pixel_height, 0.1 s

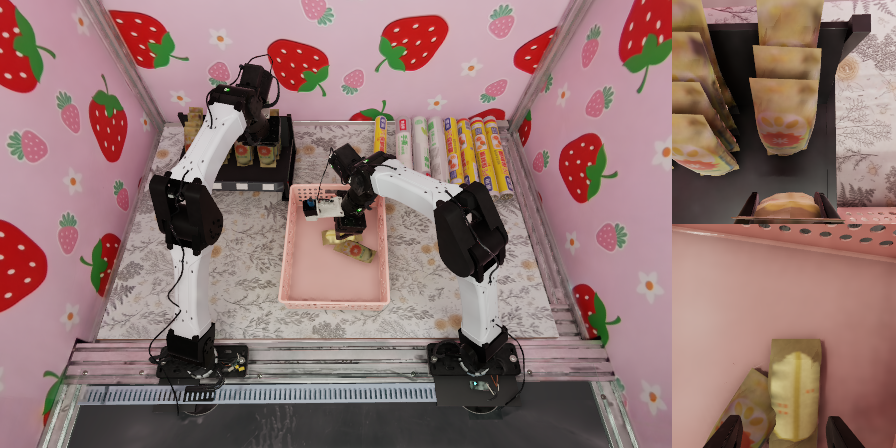R 0 815 478, -34 94 -3, -10 0 99, 52. L -192 711 684, 0 89 46, 100 2 -5, 32. Camera 889, -1 86 51, 100 1 0

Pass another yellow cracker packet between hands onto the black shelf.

R338228066500499499497 L265139178500500500498
